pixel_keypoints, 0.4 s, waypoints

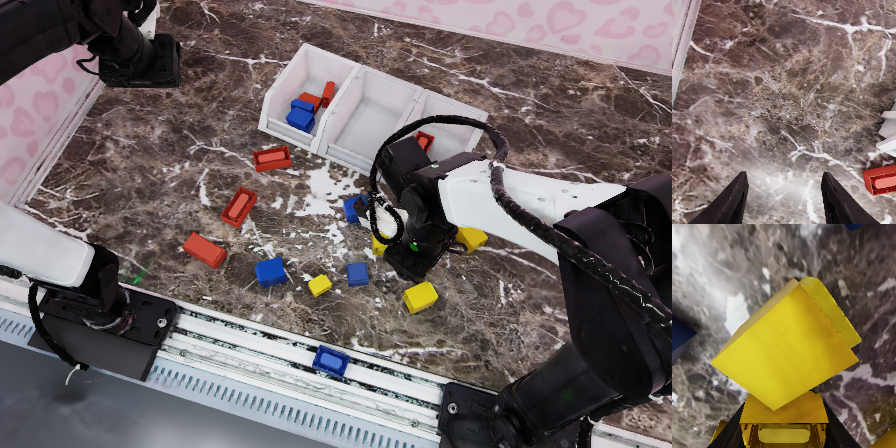R 123 62 745, 0 44 90, 63 -69 34, 47. L -279 -228 733, -1 4 100, 100 -2 1, 52. Camera 714, 1 -43 -90

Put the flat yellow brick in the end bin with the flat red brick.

R591503477573560492582543471 L291237500345285500303285500
